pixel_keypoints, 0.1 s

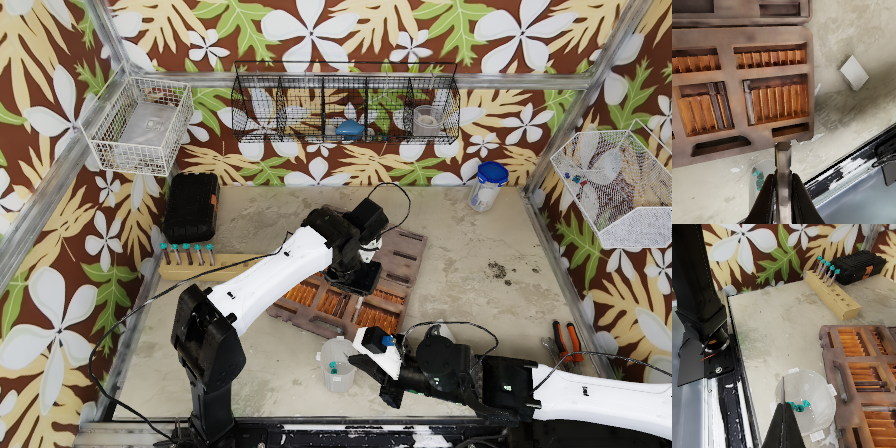R 34 243 652, -85 1 53, 36 -72 59, 2. L 58 142 786, 29 57 77, 87 18 -46, 10. Camera 885, 0 -63 -78

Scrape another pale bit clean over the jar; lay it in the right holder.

R585725494518711496521698492 L529572579534602591526597579
